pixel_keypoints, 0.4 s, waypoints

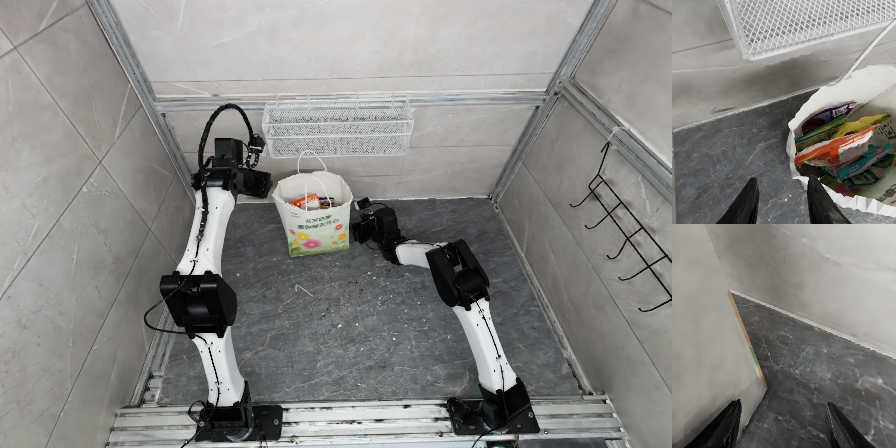R 71 -10 1103, -53 -35 77, 82 -44 36, 60. L -204 -114 874, 23 -10 97, 96 21 -20, 33. Camera 903, -1 -64 -77

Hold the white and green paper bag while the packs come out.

R540515499510503499525490496 L407438500436442501422438499
